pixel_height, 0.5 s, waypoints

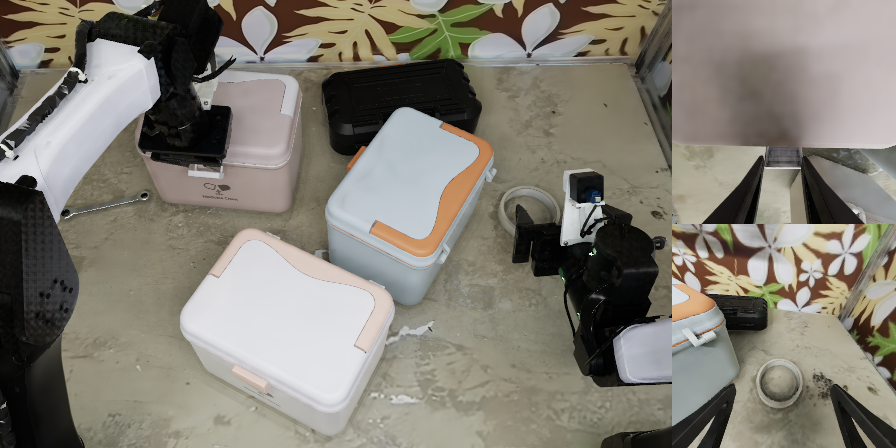R 298 685 461, -3 29 96, 99 -10 6, 96. L -173 635 505, 2 98 22, 100 0 -9, 40. Camera 789, 0 84 54, 100 0 0

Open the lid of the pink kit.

R556210104 L205167137501501500499
